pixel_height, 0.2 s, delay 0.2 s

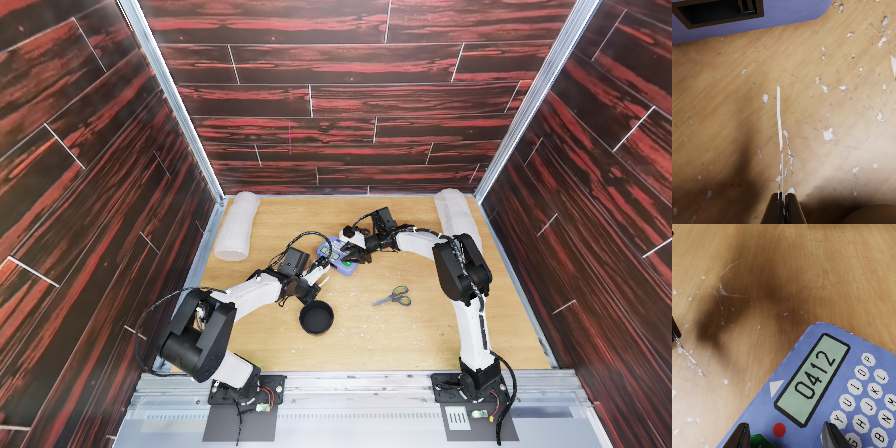R 26 804 522, -86 52 -4, -2 4 100, 39. L -76 837 402, 38 87 30, 70 -5 -72, 0. Camera 876, 0 77 63, 100 1 0

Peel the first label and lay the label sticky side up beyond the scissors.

R344267096500478517505 L312281091512548489500
